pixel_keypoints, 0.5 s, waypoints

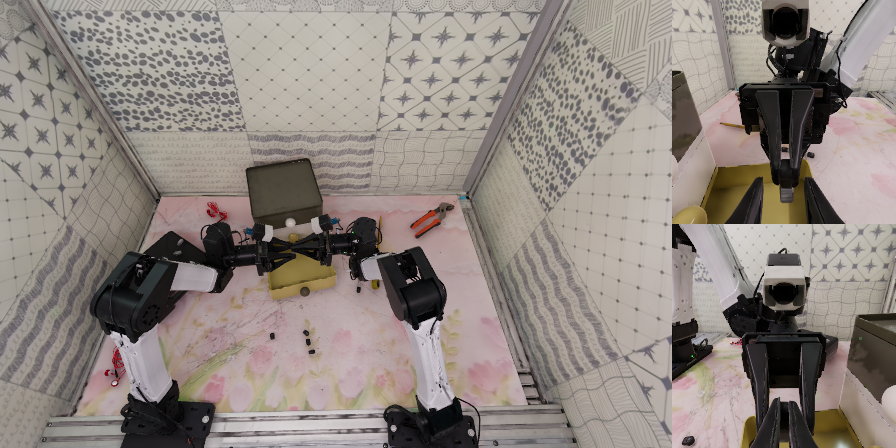R -106 63 872, -99 7 -14, -14 -78 62, 8. L -123 74 883, 99 -8 15, 15 78 -61, 31. Camera 908, 1 -61 -79

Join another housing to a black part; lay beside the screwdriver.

R536543460490534505492528504 L367574462416564511407545519
